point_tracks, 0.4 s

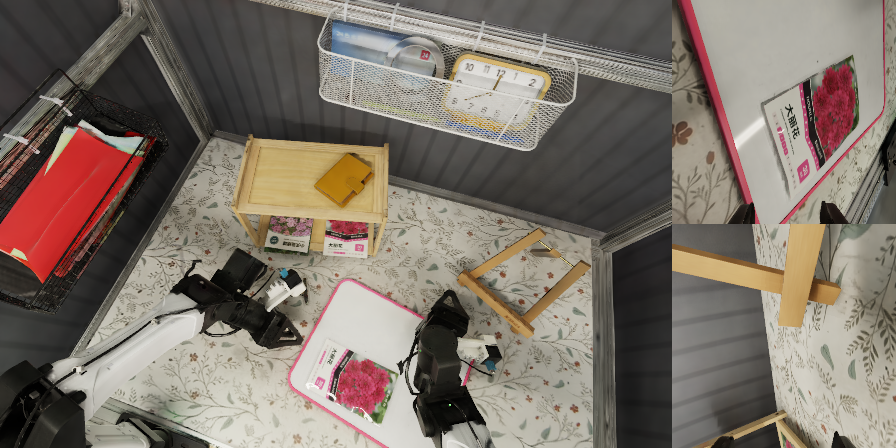R 229 167 694, 38 -55 75, -23 72 65, 46. L -91 232 692, 70 52 48, 49 13 -86, 32. Camera 807, 0 -42 -91
0: (436.4, 351.6, 0.605)
1: (452.1, 294.5, 0.673)
2: (438.3, 312.3, 0.715)
10: (244.8, 312.4, 0.633)
11: (297.6, 340.5, 0.669)
12: (288.0, 329.9, 0.714)

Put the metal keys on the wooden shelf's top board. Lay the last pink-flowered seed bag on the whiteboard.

0: (381.8, 333.5, 0.635)
1: (390.8, 277.5, 0.710)
2: (384.0, 299.1, 0.752)
10: (226.9, 297.7, 0.642)
11: (280.9, 321.8, 0.692)
12: (275.5, 295.2, 0.740)
